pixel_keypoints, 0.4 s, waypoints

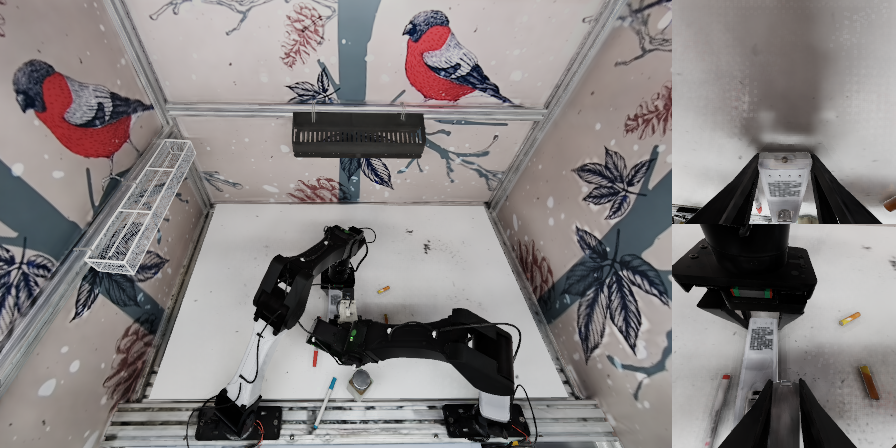R 32 271 862, 2 -12 99, 100 1 -2, 24. L -1 218 952, -8 73 67, 100 5 6, 49. Camera 884, 2 -64 -76

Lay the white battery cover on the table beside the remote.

R526665514518636512529636512 L505566507506601505498600508
